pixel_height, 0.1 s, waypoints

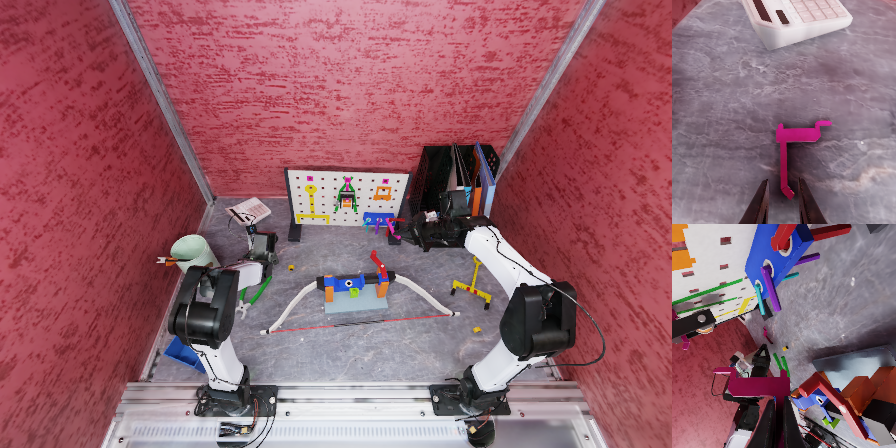R 202 675 517, -72 60 34, 43 78 -46, 5. L -256 834 542, -30 69 66, 91 1 41, 23. Camera 879, 1 77 63, 100 -2 0

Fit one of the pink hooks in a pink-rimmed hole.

R396225242479513519495 L260255045500500499501
